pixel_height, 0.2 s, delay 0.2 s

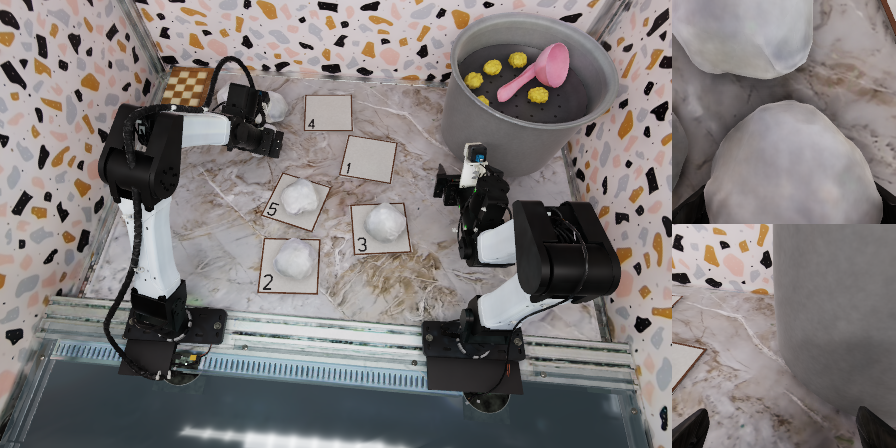R 285 739 519, 3 27 96, 100 -8 -1, 92. L -192 827 664, 15 84 53, 96 0 -28, 91. Camera 844, 0 89 46, 100 0 0

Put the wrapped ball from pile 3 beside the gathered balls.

L267126103506508498501
